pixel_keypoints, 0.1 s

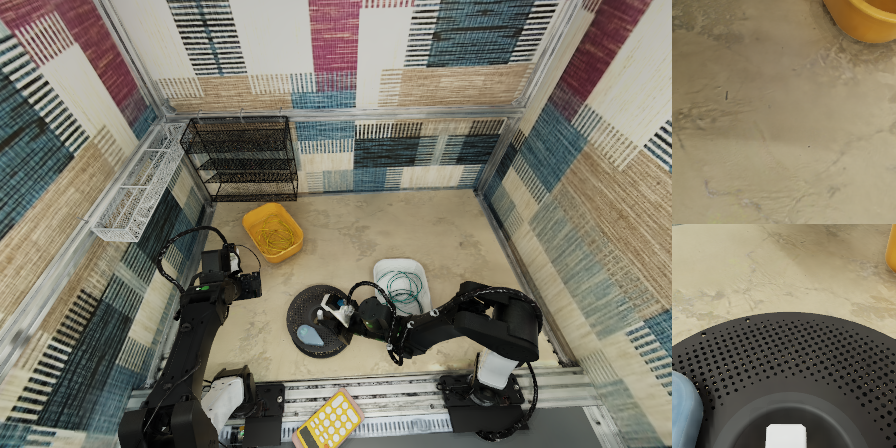R -31 258 797, -85 -3 52, 39 -72 58, 35. L -274 174 808, -7 11 99, 99 -12 8, 92. Camera 869, -2 -63 -78

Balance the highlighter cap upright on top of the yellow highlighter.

R536654481493656483502624489 L392599500426587500383595500
